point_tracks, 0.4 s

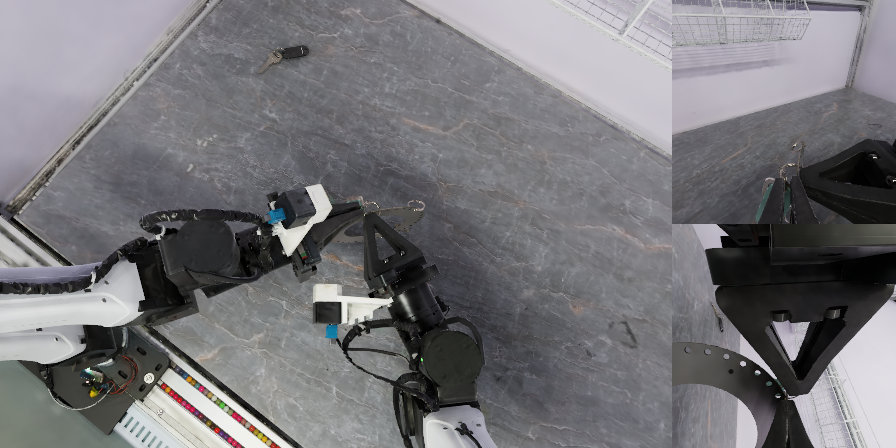R 46 1 619, -42 -90 14, 15 -22 -96, 2. L 17 -14 610, 90 -38 20, 42 88 -23, 4. Camera 769, 0 -27 -96
0: (416.1, 314.4, 0.602)
1: (371.2, 226.6, 0.630)
2: (375.2, 222.7, 0.609)
10: (257.6, 251.1, 0.586)
11: (354.0, 221.2, 0.607)
12: (345.5, 203.9, 0.613)

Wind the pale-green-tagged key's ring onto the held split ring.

0: (413.9, 315.9, 0.604)
1: (368.6, 228.7, 0.632)
2: (372.2, 225.1, 0.612)
10: (258.2, 251.2, 0.585)
11: (354.7, 221.3, 0.607)
12: (345.5, 203.0, 0.613)
